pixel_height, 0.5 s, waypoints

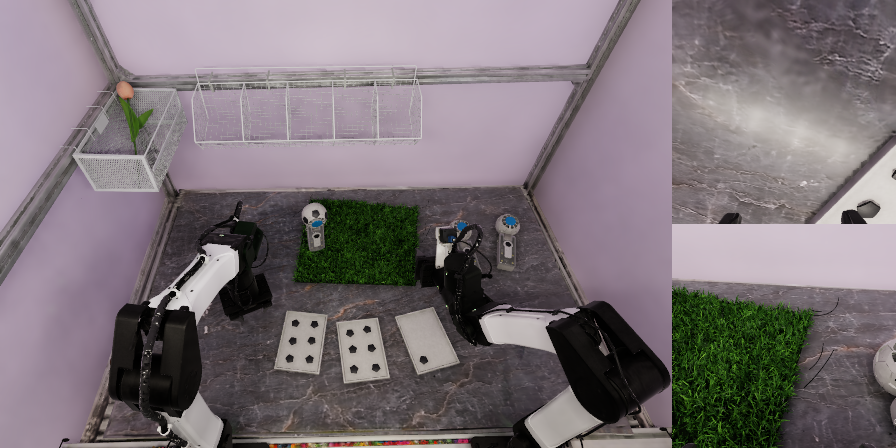R 229 759 541, -11 33 94, 99 2 11, 72. L -198 796 401, 0 100 -2, 91 1 42, 45. Camera 878, -1 77 64, 100 1 0

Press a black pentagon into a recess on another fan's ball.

R477259088488505497501 L292325082500539500499
